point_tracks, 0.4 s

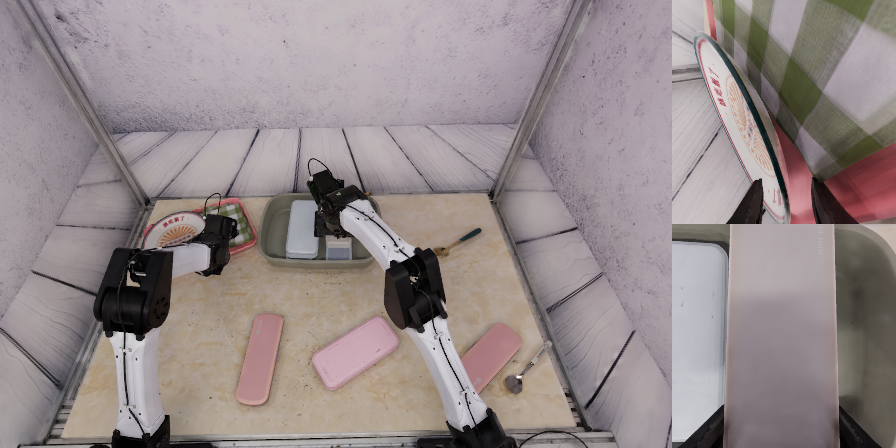R 7 14 1019, 3 21 98, 100 1 -4, 69. L -401 83 1056, -61 2 79, 47 81 34, 32. Camera 890, -1 -65 -76
0: (337.4, 219.2, 0.901)
1: (322.5, 229.0, 1.020)
2: (354.9, 229.4, 1.017)
10: (209.0, 255.2, 0.961)
11: (200.1, 260.6, 1.065)
12: (188.9, 246.1, 1.047)

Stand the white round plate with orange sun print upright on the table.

0: (337.3, 219.3, 0.901)
1: (330.1, 229.1, 1.020)
2: (347.3, 229.3, 1.018)
10: (208.0, 253.6, 0.962)
11: (199.0, 258.7, 1.066)
12: (187.9, 244.2, 1.047)
